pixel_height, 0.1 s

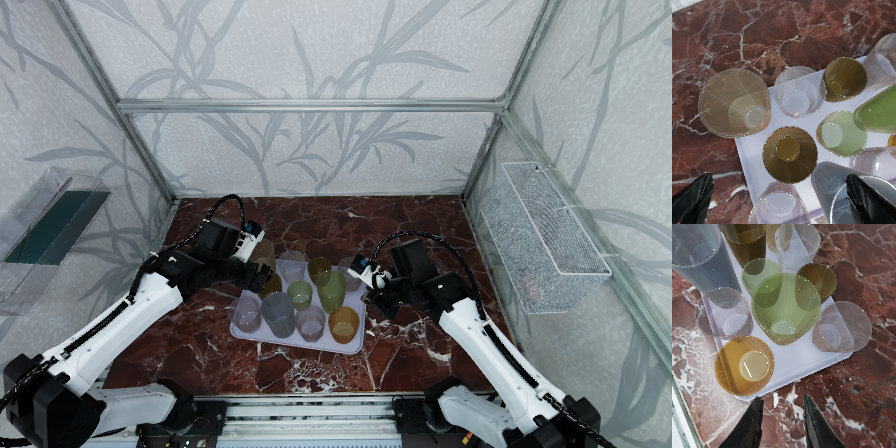R 79 687 347, -53 78 34, 50 -4 86, 30. L -209 681 418, 28 80 52, 89 0 -46, 95. Camera 883, 0 77 64, 100 0 0

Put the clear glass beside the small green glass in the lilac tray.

R371295204501497502501 L254267202500500500501
